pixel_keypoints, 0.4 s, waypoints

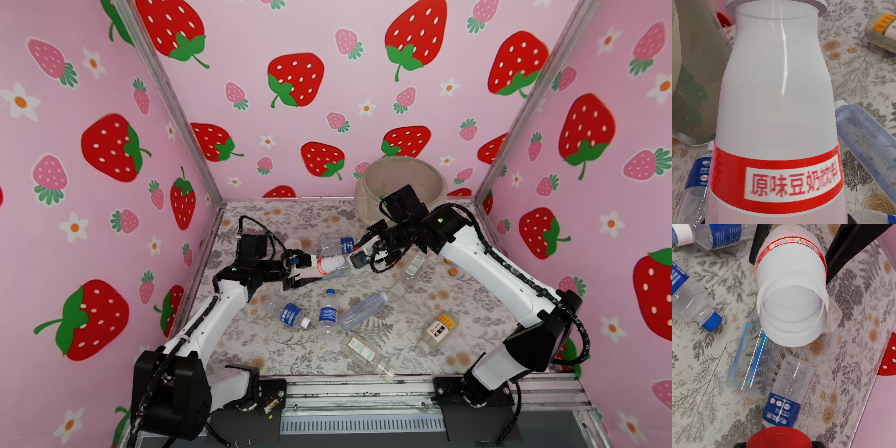R 69 69 717, -62 32 72, -46 -89 -1, 30. L -58 126 761, 88 4 47, 14 93 -33, 52. Camera 883, -1 -64 -77

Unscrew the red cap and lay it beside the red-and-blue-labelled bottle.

R568515575537543563534527575 L437569500481583501478550498
